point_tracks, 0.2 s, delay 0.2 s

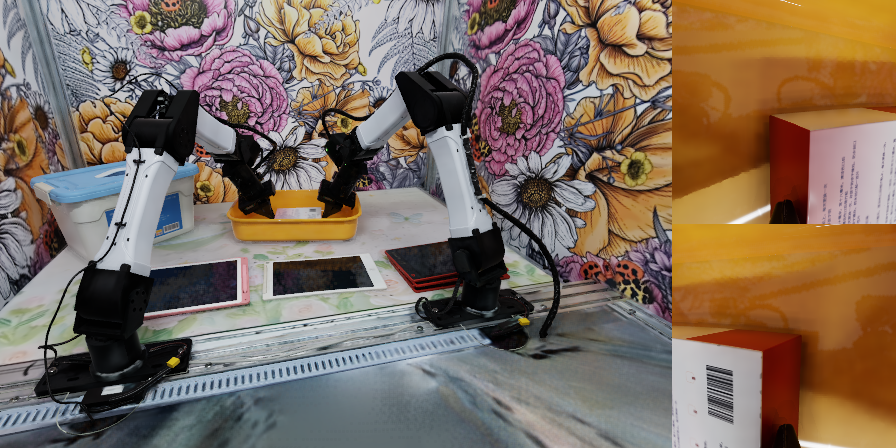R -31 -25 1017, -43 68 60, 90 38 22, 0. L -180 -23 1011, 39 66 64, 90 -43 -11, 0. Camera 411, 0 -92 -39
0: (344.0, 183.3, 0.946)
1: (321.8, 213.6, 1.015)
2: (328.3, 216.3, 1.020)
10: (248.2, 184.6, 0.935)
11: (275.0, 214.4, 1.010)
12: (268.7, 217.4, 1.013)

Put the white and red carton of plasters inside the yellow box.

0: (348.4, 172.0, 0.930)
1: (325.2, 204.0, 0.999)
2: (336.9, 208.4, 1.006)
10: (241.2, 174.0, 0.916)
11: (269.5, 205.1, 0.992)
12: (258.0, 210.1, 0.995)
